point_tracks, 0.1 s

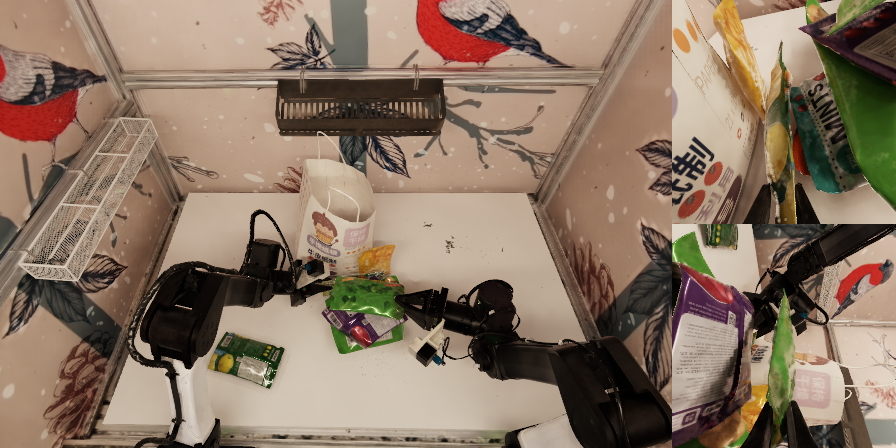R 139 167 829, -93 -21 31, -10 -66 -75, 12. L -23 152 981, 89 10 45, 13 88 -46, 17. Camera 909, -2 -64 -77
0: (459.1, 318.0, 0.792)
1: (401.2, 306.0, 0.841)
2: (401.6, 298.3, 0.817)
10: (281.6, 282.6, 0.927)
11: (327.7, 291.1, 0.973)
12: (325.9, 277.2, 0.990)

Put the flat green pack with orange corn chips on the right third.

0: (472.6, 319.6, 0.784)
1: (413.7, 306.1, 0.834)
2: (414.4, 298.6, 0.811)
10: (282.3, 281.2, 0.927)
11: (328.5, 289.6, 0.972)
12: (326.7, 275.5, 0.989)
